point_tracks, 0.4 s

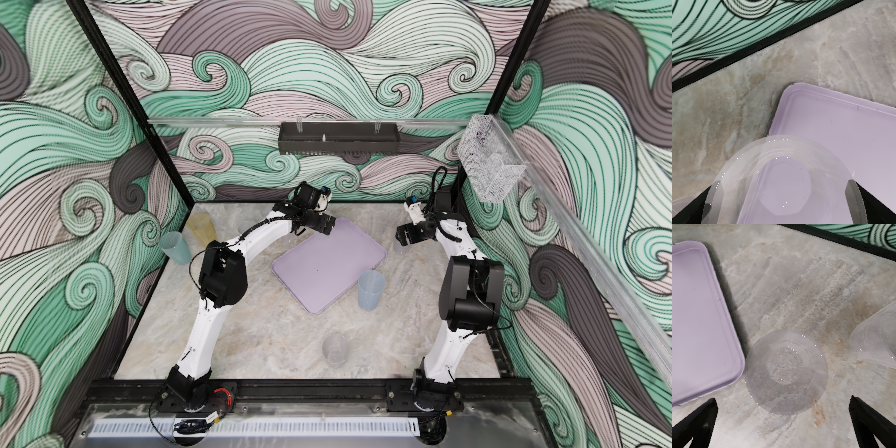R 258 30 956, -20 12 97, 94 -26 23, 97. L -49 -13 1007, 33 5 94, 87 38 -32, 83. Camera 879, 0 -65 -76
0: (428.5, 229.1, 0.840)
1: (395.3, 237.3, 0.943)
2: (424.8, 228.2, 0.970)
10: (308.6, 218.0, 0.894)
11: (334.6, 225.8, 0.990)
12: (310.8, 215.1, 1.023)

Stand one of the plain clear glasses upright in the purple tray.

0: (425.4, 236.6, 0.875)
1: (393.8, 243.6, 0.979)
2: (422.4, 234.9, 1.005)
10: (310.2, 222.2, 0.908)
11: (334.2, 228.7, 1.007)
12: (313.1, 219.3, 1.036)
